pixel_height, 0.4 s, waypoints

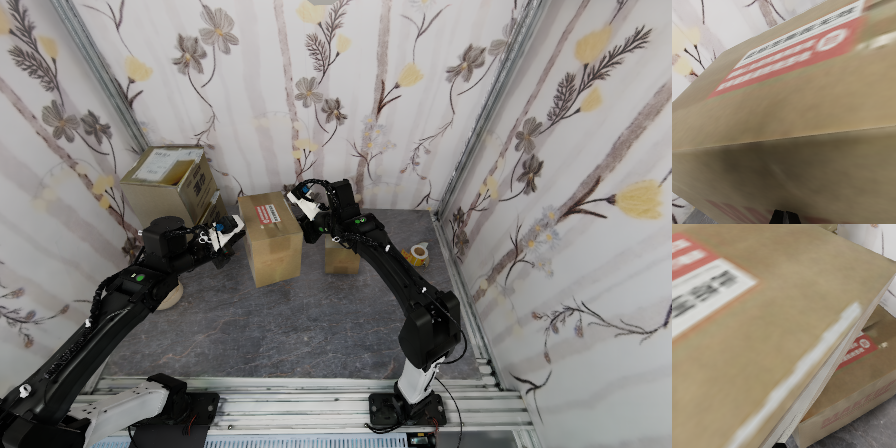R -98 568 506, -81 46 37, 45 9 89, 0. L -230 552 448, 59 32 74, 61 43 -67, 0. Camera 883, 2 75 67, 100 -3 0

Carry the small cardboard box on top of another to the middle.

R295245311503468497500 L251254313499504502500
